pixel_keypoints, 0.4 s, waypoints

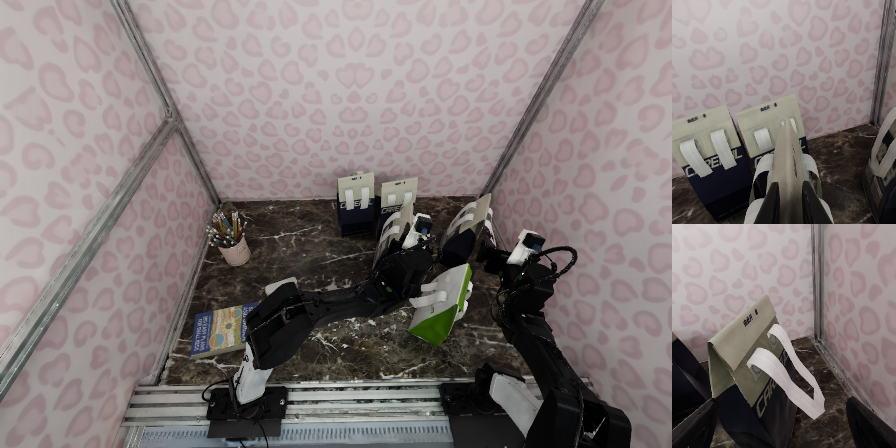R 462 54 778, 17 -71 68, 97 22 -2, 89. L 201 10 753, 21 -73 65, 97 23 -5, 17. Camera 877, -1 -63 -77

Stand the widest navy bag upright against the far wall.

R676583500 L497529516519483505512479508
